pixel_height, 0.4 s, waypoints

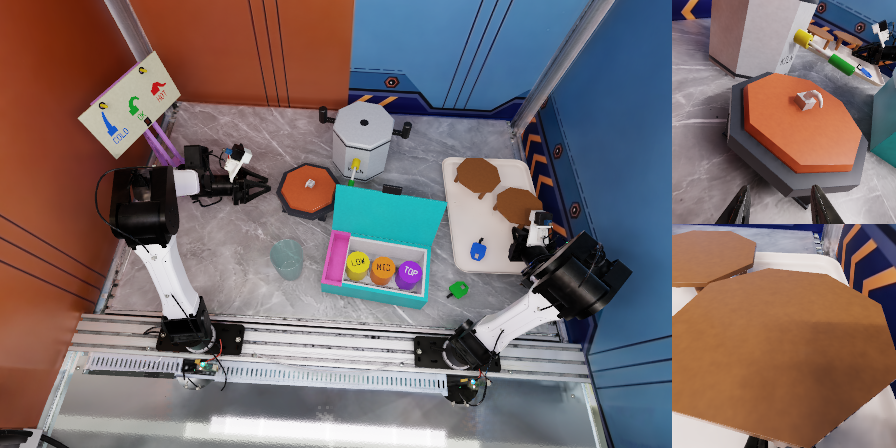R 521 882 443, 2 43 90, 100 -3 -1, 13. L -181 836 558, 94 27 22, 31 -36 -88, 39. Camera 913, 2 89 46, 100 -2 0

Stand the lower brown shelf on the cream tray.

R515235020497499504521 L264184078500500500501
